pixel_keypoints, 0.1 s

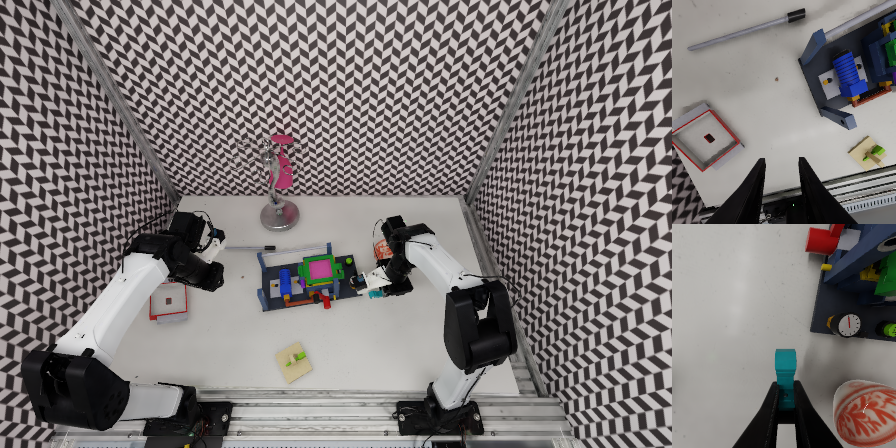R 137 188 861, -18 66 73, -29 -75 60, 16. L -320 149 801, 7 42 90, 97 19 -17, 34. Camera 880, -1 -63 -77

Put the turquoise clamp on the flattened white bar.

R555549546541587547539579536 L356565500
